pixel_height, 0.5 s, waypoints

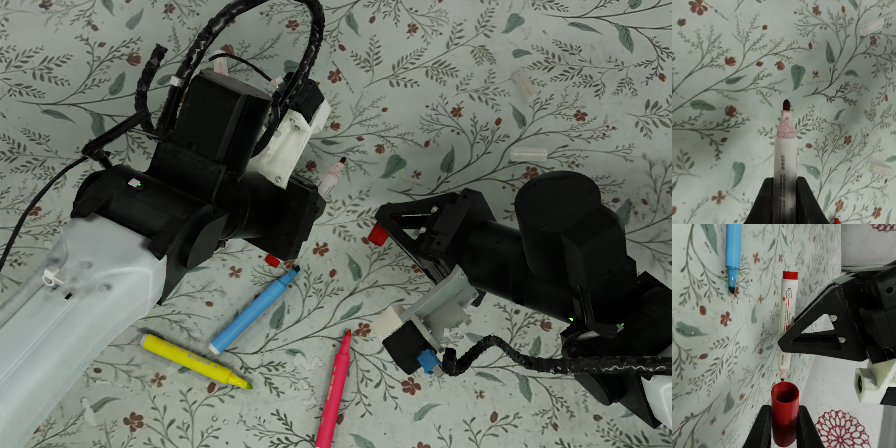R 56 634 173, -75 50 43, -43 -86 27, 15. L -25 672 202, 49 83 25, 80 -32 -50, 15. Camera 750, 0 97 26, 100 0 0

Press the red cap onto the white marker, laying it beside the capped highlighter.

R337152114502497502485 L253260116490491470485
